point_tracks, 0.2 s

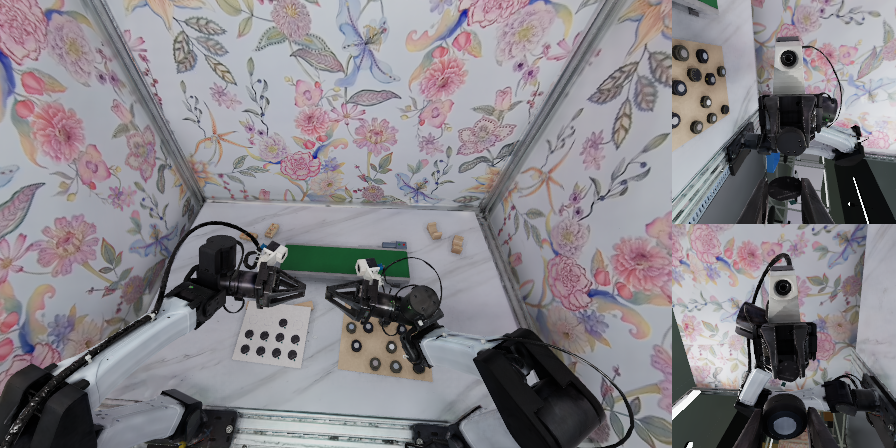R -6 155 618, -97 -23 2, -14 67 73, 30. L -82 146 618, 99 13 10, 16 -65 -74, 24. Camera 809, -1 -65 -76
0: (386.2, 306.7, 0.615)
1: (334.9, 288.3, 0.600)
2: (332.0, 299.2, 0.636)
10: (244.2, 284.1, 0.606)
11: (299.9, 285.0, 0.602)
12: (298.7, 294.4, 0.634)

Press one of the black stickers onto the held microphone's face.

0: (386.3, 306.8, 0.615)
1: (334.6, 289.6, 0.604)
2: (332.3, 298.2, 0.632)
10: (243.2, 283.2, 0.600)
11: (299.3, 284.3, 0.597)
12: (298.4, 292.7, 0.627)
